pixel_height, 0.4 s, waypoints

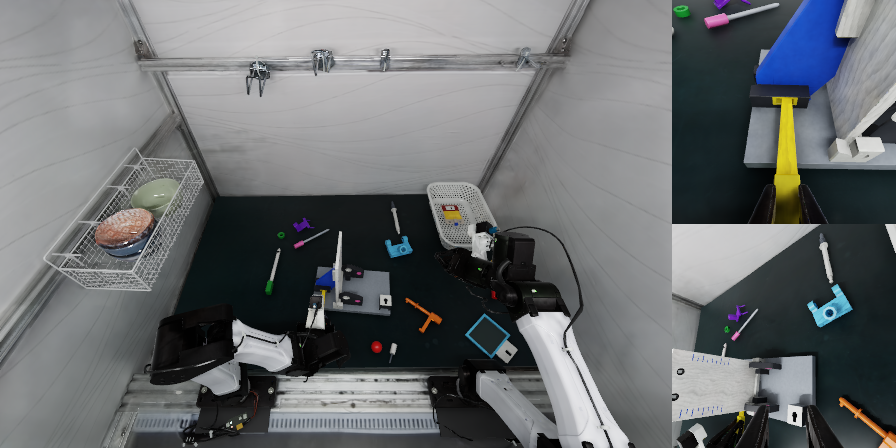R 275 607 393, -42 57 71, 79 61 -3, 23. L -55 819 327, 10 52 85, 100 -3 -10, 16. Camera 862, -1 76 65, 100 1 0

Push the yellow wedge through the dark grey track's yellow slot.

R444258255500500500501 L320312043501500500484
